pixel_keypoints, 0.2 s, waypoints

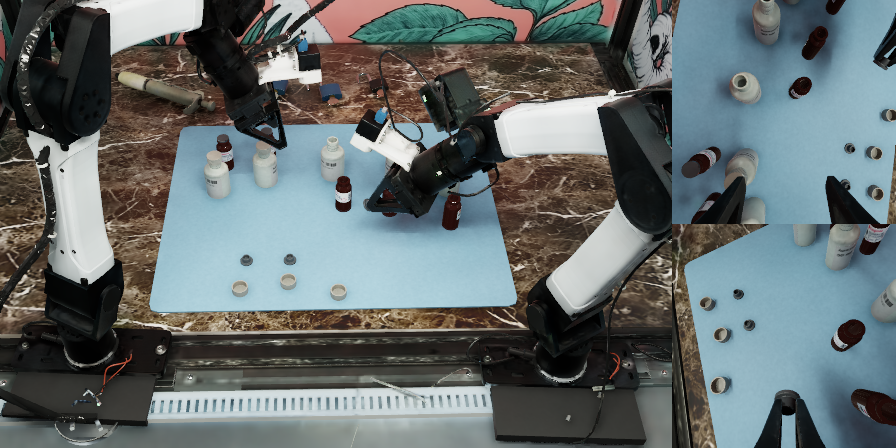R 58 -31 1095, -69 38 62, 37 -55 75, 10. L -89 -138 1130, 46 63 62, 19 61 -77, 58. Camera 862, 0 -69 -72

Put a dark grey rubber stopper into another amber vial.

R612389494529422479531407470 L388283493463367453455343477
